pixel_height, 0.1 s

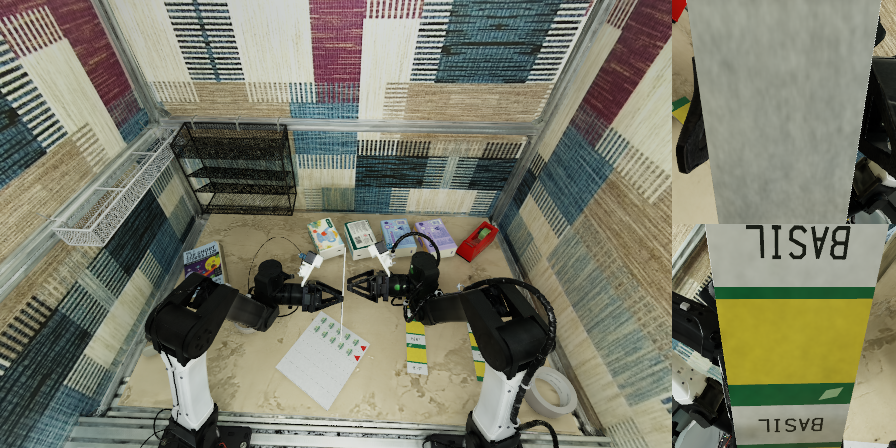R 37 672 427, -100 2 4, 4 74 67, 92. L 0 697 406, 100 4 -4, 0 -75 -66, 51. Camera 834, -1 72 69, 100 1 0

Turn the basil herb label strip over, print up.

R347281173505500502500 L338293150506499497494
